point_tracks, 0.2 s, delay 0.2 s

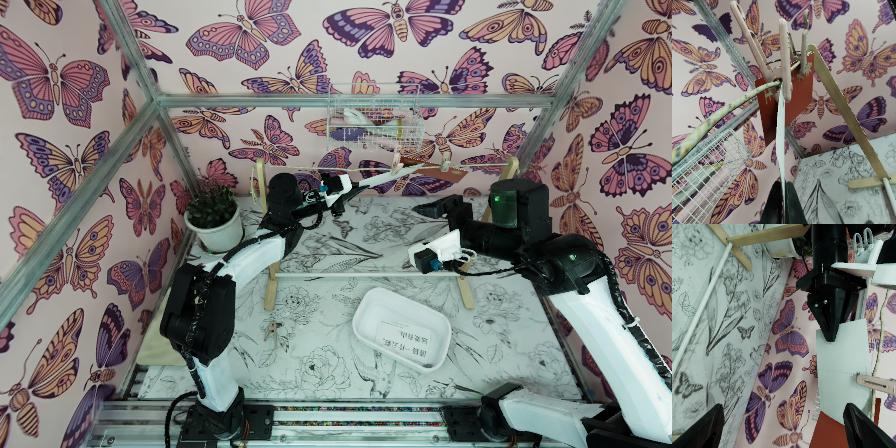R 175 8 620, -62 -14 77, -26 -89 -38, 79. L 64 -87 718, 95 -30 4, 30 95 -10, 1. Camera 865, 0 -65 -76
0: (483.3, 238.5, 0.528)
1: (427.6, 249.2, 0.639)
2: (419.7, 205.2, 0.601)
10: (314.0, 201.7, 0.713)
11: (365.1, 190.4, 0.716)
12: (362.3, 182.0, 0.719)

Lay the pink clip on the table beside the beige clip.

0: (496.5, 213.2, 0.490)
1: (432.1, 225.3, 0.599)
2: (428.3, 176.0, 0.557)
10: (313.8, 197.6, 0.724)
11: (364.2, 185.3, 0.723)
12: (361.5, 177.1, 0.721)
